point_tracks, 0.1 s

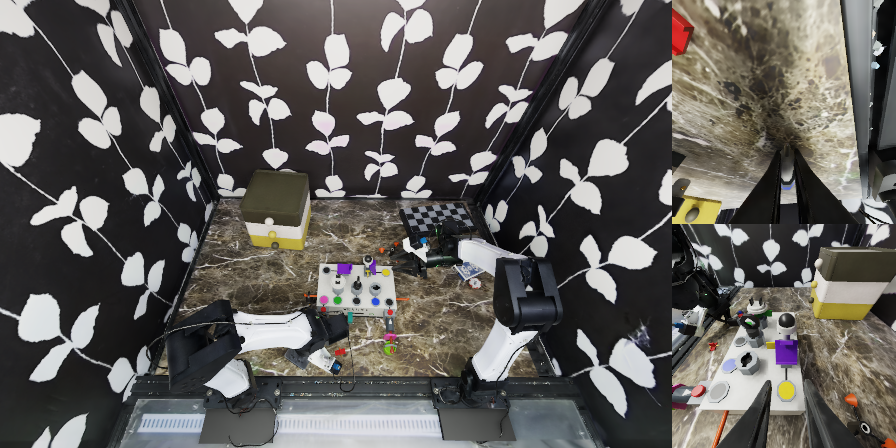R 185 123 863, -95 18 26, 3 -77 63, 33. L -105 371 816, -24 51 83, -49 68 -55, 13. Camera 886, 1 -63 -77
0: (435.1, 257.7, 0.831)
1: (396.0, 271.0, 0.846)
2: (394.2, 256.2, 0.880)
10: (306.5, 343.5, 0.717)
11: (297.3, 354.8, 0.807)
12: (303.6, 344.4, 0.826)

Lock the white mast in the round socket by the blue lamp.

0: (435.1, 257.7, 0.832)
1: (396.1, 271.1, 0.846)
2: (394.2, 256.1, 0.880)
10: (306.3, 341.2, 0.704)
11: (298.3, 351.5, 0.797)
12: (302.8, 344.0, 0.810)
